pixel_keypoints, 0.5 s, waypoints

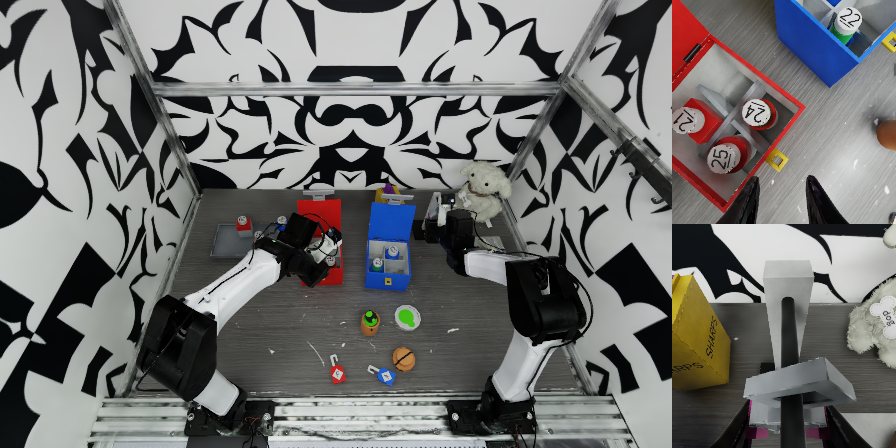R 310 -9 1016, -3 -40 92, 100 -1 3, 44. L -43 124 878, 36 27 89, 66 60 -45, 32. Camera 892, 1 -63 -78

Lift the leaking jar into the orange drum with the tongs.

R612521497583496497614495498 L464557497489577499479561495
